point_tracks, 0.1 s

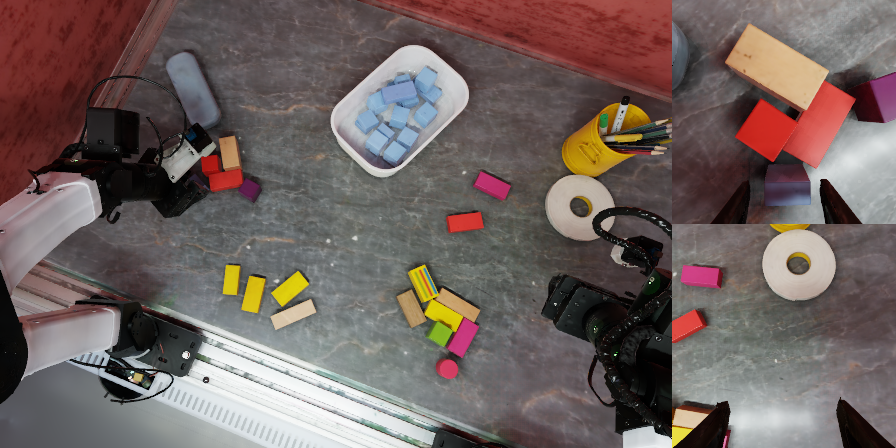R 355 101 642, 18 -27 95, 93 36 -8, 72. L -254 -72 788, 34 -7 94, 67 72 -19, 46. Camera 786, 1 -22 -97
0: (615.7, 335.6, 0.528)
1: (550.6, 281.7, 0.645)
2: (612.7, 305.7, 0.638)
10: (142.4, 182.3, 0.676)
11: (204.5, 196.8, 0.782)
12: (181.7, 170.6, 0.795)

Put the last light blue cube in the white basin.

0: (615.7, 335.7, 0.528)
1: (550.6, 281.8, 0.645)
2: (612.6, 305.8, 0.638)
10: (144.9, 182.0, 0.679)
11: (206.4, 195.5, 0.785)
12: (183.3, 169.1, 0.797)
